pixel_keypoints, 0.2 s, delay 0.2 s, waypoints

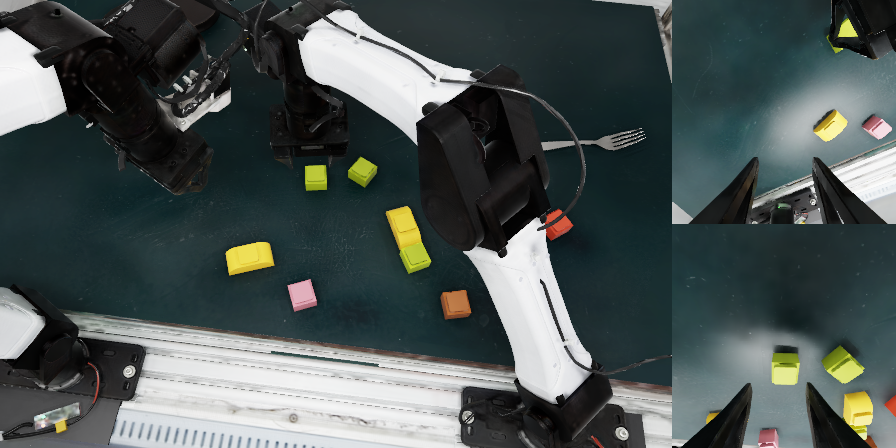R -37 -94 770, -2 43 90, 100 -6 5, 52. L -193 -67 667, 10 31 95, 80 53 -26, 54. Camera 700, 1 -45 -89

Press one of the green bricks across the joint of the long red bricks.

R476329497452410496505408495 L305352501367444502328401500
